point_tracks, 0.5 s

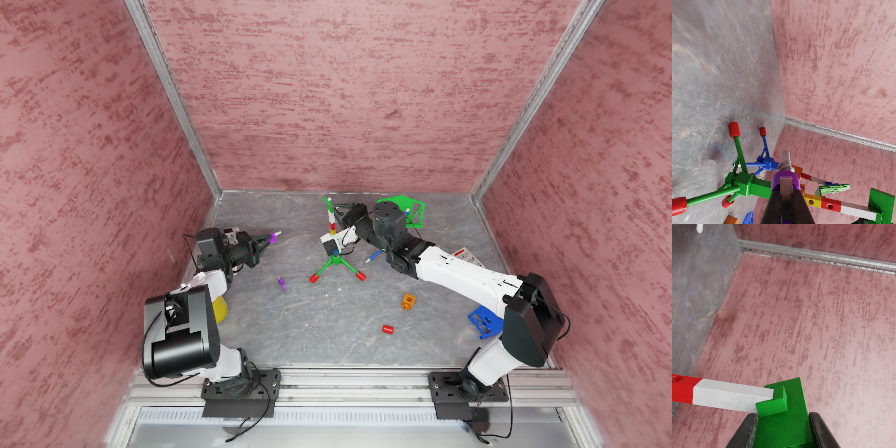R 2 -35 747, -70 -43 57, -21 -64 -74, 33. L -214 47 848, 63 -38 68, 9 -83 -55, 6. Camera 863, 3 -63 -78
0: (370.1, 230.7, 0.679)
1: (338.7, 217.6, 0.767)
2: (334.8, 204.9, 0.728)
10: (234.4, 256.3, 0.766)
11: (267.9, 235.4, 0.841)
12: (268.3, 242.1, 0.855)

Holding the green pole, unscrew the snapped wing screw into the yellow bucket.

0: (384.9, 214.8, 0.641)
1: (349.0, 195.9, 0.714)
2: (347.9, 185.6, 0.681)
10: (211.9, 260.3, 0.707)
11: (246.6, 242.8, 0.805)
12: (245.0, 247.8, 0.814)
